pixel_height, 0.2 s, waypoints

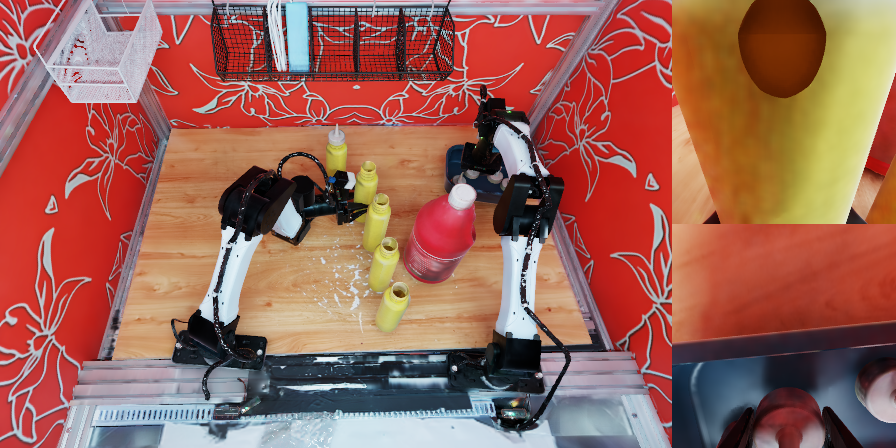R 411 839 690, 7 97 23, 96 0 -27, 42. L 94 796 554, 99 -1 16, 16 -1 -99, 49. Camera 871, 1 86 51, 100 -1 0

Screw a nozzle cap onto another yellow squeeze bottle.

R476163076502489501496 L369196089500499503497
